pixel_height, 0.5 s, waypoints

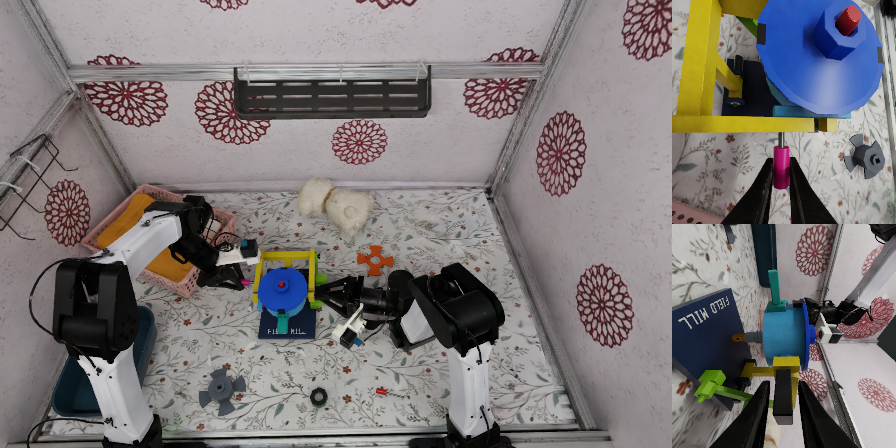R -30 781 452, -98 3 19, -3 -100 0, 28. L -232 781 481, 53 84 -9, 2 -12 -99, 15. Camera 900, 0 76 65, 100 0 0

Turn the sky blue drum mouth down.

R324293120500500500499 L236283118500500502497
